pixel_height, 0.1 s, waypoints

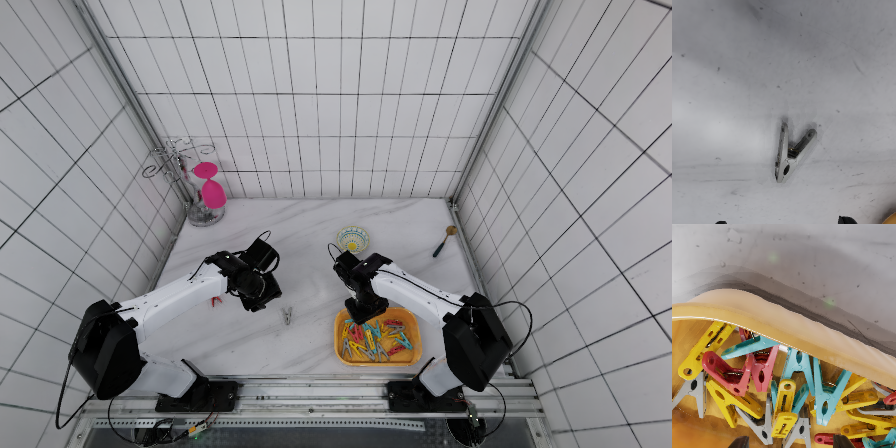R 83 792 319, 2 100 -3, 90 -1 44, 39. L -191 781 366, 20 97 14, 84 -24 49, 46. Camera 887, 0 77 64, 100 0 0

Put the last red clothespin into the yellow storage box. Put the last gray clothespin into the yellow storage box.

R353315106496499497508 L257298102498503500501
